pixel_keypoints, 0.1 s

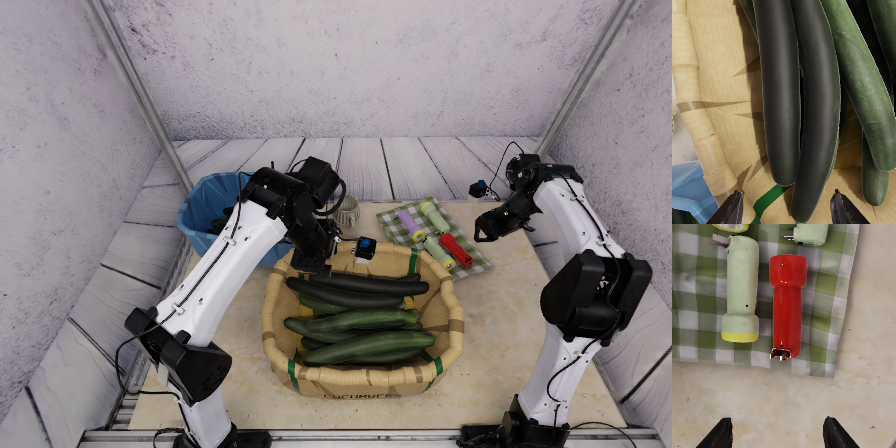R 397 27 811, -11 47 87, 89 -33 30, 48. L -16 80 633, 31 52 80, -21 85 -48, 47. Camera 803, -1 -66 -75

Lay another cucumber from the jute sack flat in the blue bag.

R677481500640521501657510499 L471523496489583506496542497
